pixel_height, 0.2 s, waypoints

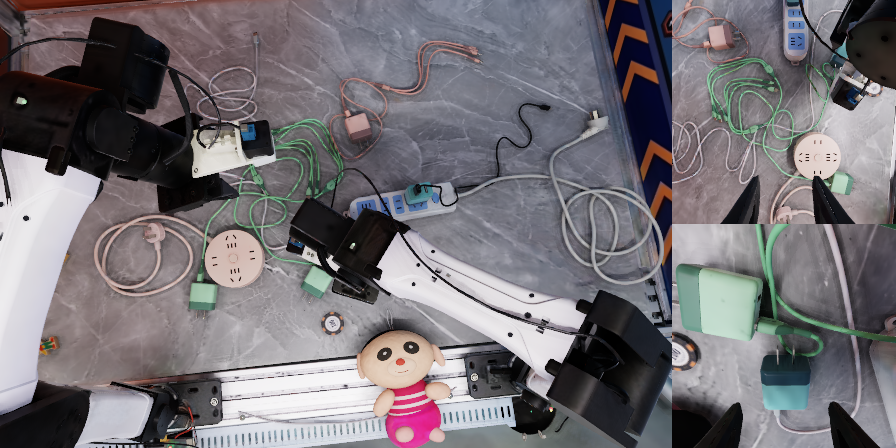R 44 710 58, 2 100 -1, 29 0 96, 60. L -139 538 159, 41 91 5, 17 -2 -99, 38. Camera 768, 0 98 18, 100 0 0

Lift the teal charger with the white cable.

R358268044501500502500 L227179230500500500501
